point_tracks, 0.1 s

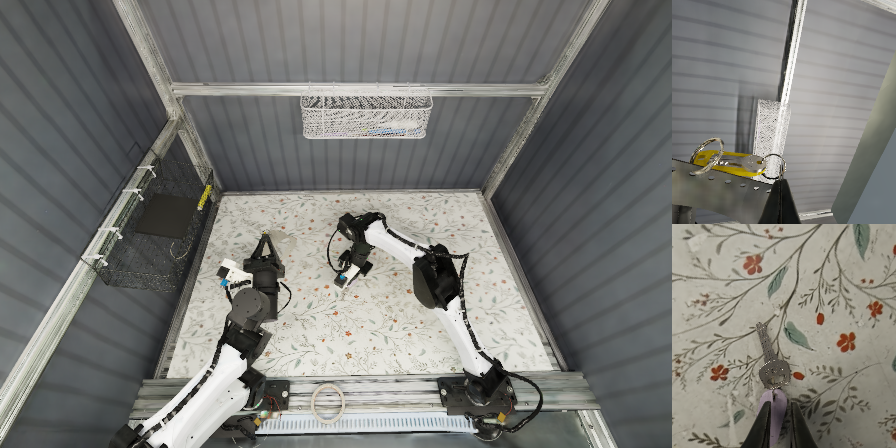R 41 189 953, -27 80 54, -84 -47 28, 14. L -174 39 702, -9 -90 42, -16 -41 -90, 2. Camera 900, 0 -61 -79
0: (359.2, 253.7, 0.889)
1: (352.5, 283.0, 0.948)
2: (343.9, 277.7, 0.958)
10: (265.0, 288.1, 0.651)
11: (264.0, 238.2, 0.692)
12: (267.3, 241.3, 0.711)

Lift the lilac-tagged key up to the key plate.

0: (359.7, 254.1, 0.888)
1: (352.9, 284.1, 0.944)
2: (344.0, 278.8, 0.954)
10: (265.0, 288.1, 0.651)
11: (264.1, 238.4, 0.693)
12: (267.1, 241.2, 0.711)
